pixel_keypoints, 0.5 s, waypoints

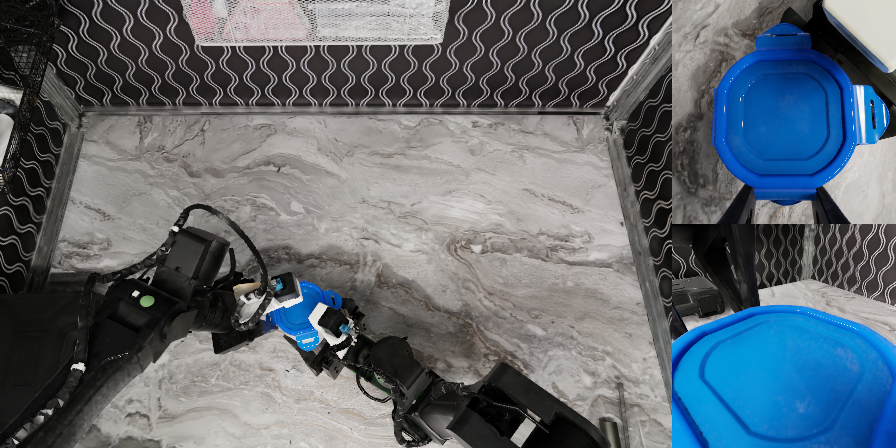R -49 156 831, -82 -43 39, 56 -75 35, 77. L -105 142 780, 55 22 81, 24 88 -41, 37. Camera 911, -2 -41 -91

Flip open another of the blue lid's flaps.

R531702500459665509479623491 L372631495433676495424608503
